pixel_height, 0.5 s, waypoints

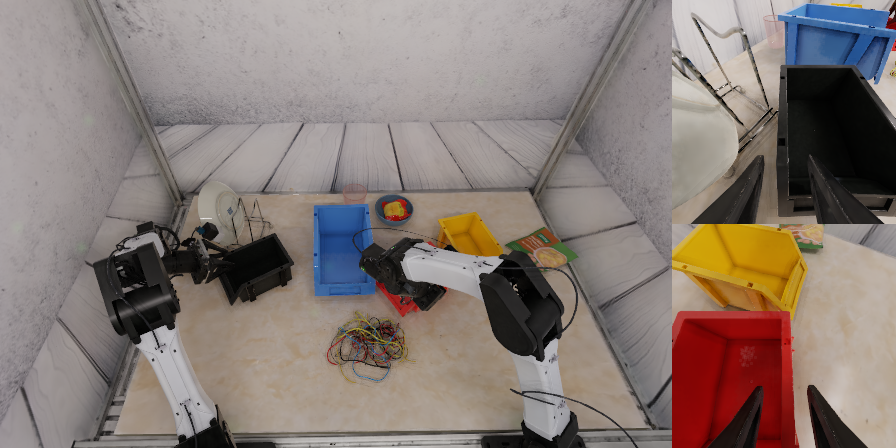R 236 797 493, 59 72 35, 52 -1 -85, 47. L -289 803 583, 75 51 43, 50 -1 -87, 43. Camera 867, 0 75 66, 100 0 0

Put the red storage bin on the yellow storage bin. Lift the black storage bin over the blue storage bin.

R433288070500500500453 L227259065500500500457
